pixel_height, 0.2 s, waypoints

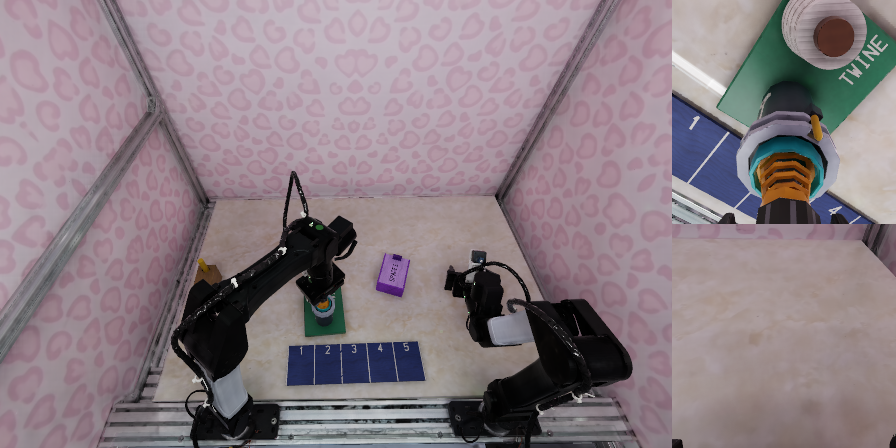R 384 804 486, 19 38 91, 98 -10 -16, 92. L -42 725 366, 0 100 -2, 76 1 65, 45. Camera 884, -1 77 64, 100 1 0

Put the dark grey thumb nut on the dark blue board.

R468271080 L323296159501567500501
